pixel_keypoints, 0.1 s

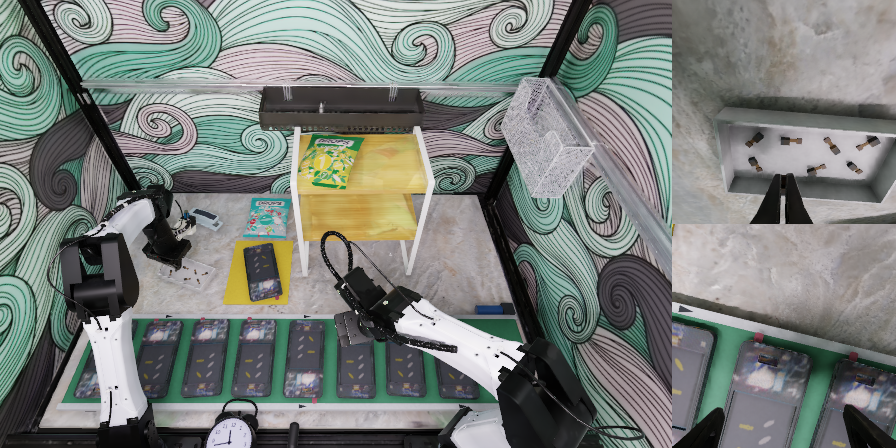R 62 227 841, -10 31 94, 97 -19 16, 91. L -429 112 1014, -1 65 76, 96 23 -19, 4. Camera 887, 1 -65 -76

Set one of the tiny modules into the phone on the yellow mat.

R538646500503661499552642501 L339520456356564460351561461
